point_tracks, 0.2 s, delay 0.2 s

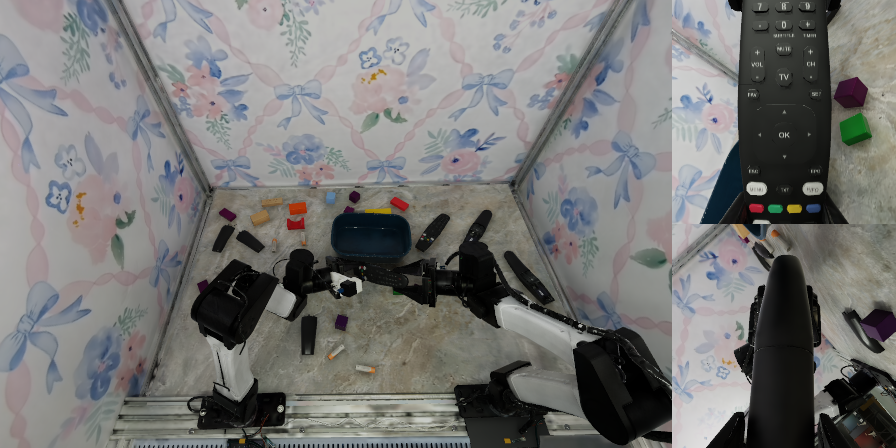R 156 138 792, -93 0 37, 8 98 19, 39. L 68 131 880, 94 -15 29, 10 98 19, 40. Camera 882, -2 -61 -80
0: (450.8, 282.9, 0.748)
1: (398.7, 268.3, 0.787)
2: (399.7, 291.1, 0.798)
10: (319.0, 280.7, 0.845)
11: (361.9, 282.1, 0.886)
12: (360.0, 261.2, 0.874)

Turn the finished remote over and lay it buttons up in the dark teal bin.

0: (450.7, 283.0, 0.748)
1: (398.9, 276.3, 0.790)
2: (399.2, 284.0, 0.794)
10: (319.5, 281.1, 0.848)
11: (361.4, 275.1, 0.885)
12: (360.7, 268.2, 0.882)
